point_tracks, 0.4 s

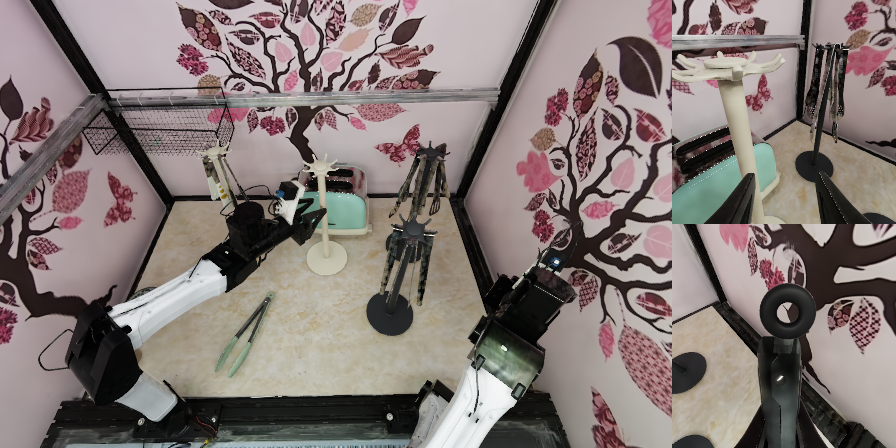R 375 127 606, 59 -20 78, 75 51 -43, 18. L -50 -40 744, 74 -48 47, 68 57 -47, 45. Camera 883, -2 -64 -77
0: (517.0, 313.9, 0.512)
1: (515.0, 282.1, 0.614)
2: (534.4, 293.5, 0.598)
10: (274.9, 232.1, 0.687)
11: (324.4, 215.0, 0.729)
12: (307.3, 200.6, 0.759)

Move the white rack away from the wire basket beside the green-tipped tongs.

0: (516.9, 313.9, 0.512)
1: (519.6, 284.7, 0.610)
2: (529.8, 290.7, 0.602)
10: (269.2, 229.0, 0.682)
11: (316.5, 206.0, 0.727)
12: (297.1, 193.5, 0.754)
